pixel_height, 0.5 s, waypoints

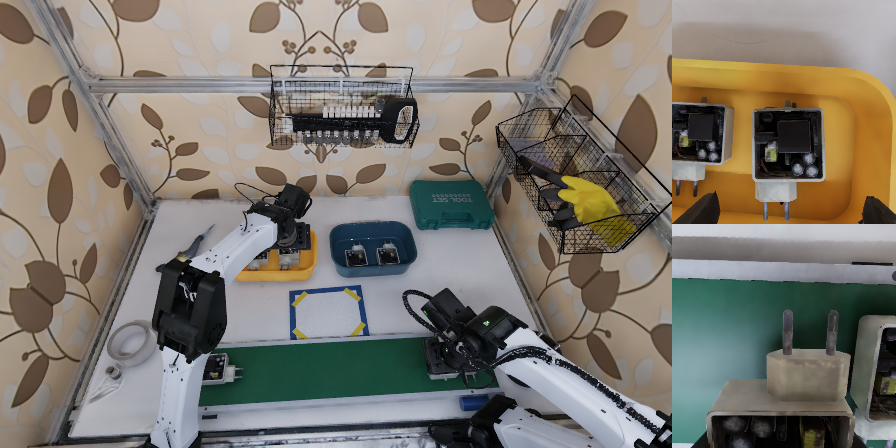R 246 775 275, -1 99 17, 100 0 8, 59. L -118 750 582, -5 88 47, 100 2 8, 79. Camera 867, 1 76 65, 100 -2 0

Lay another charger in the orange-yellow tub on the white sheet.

R442361092500500500460 L287241117501498498501
